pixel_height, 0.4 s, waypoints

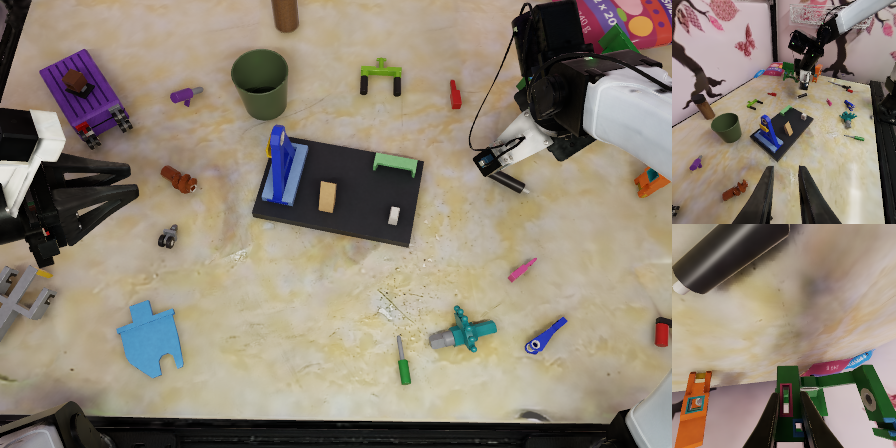R 299 632 433, 38 82 44, -52 -21 83, 20. L -216 476 256, 85 29 43, 45 0 -89, 22. Camera 712, -1 91 41, 100 1 0

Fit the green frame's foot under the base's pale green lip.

R578090148493500501480 L119185235500500500499
